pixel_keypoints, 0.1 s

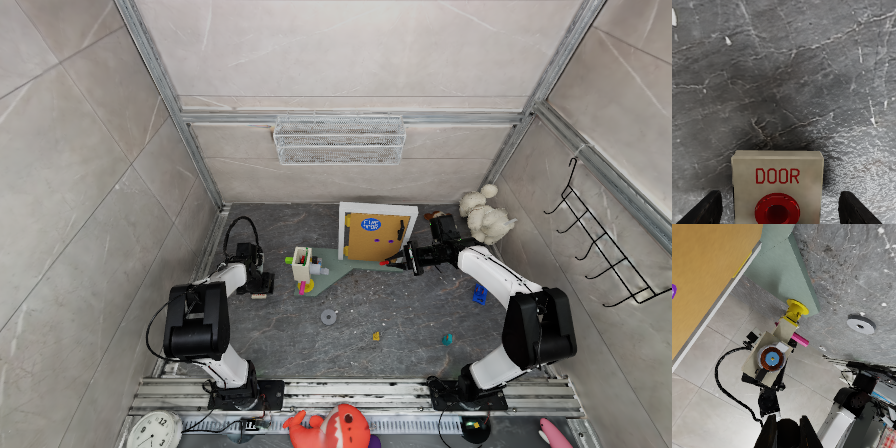R 168 117 839, -85 22 48, 18 97 -14, 15. L -267 224 954, 0 41 91, 100 -2 1, 69. Camera 901, 0 -64 -77

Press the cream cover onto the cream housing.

R593547500554552499555561501 L415583501431595500418595500
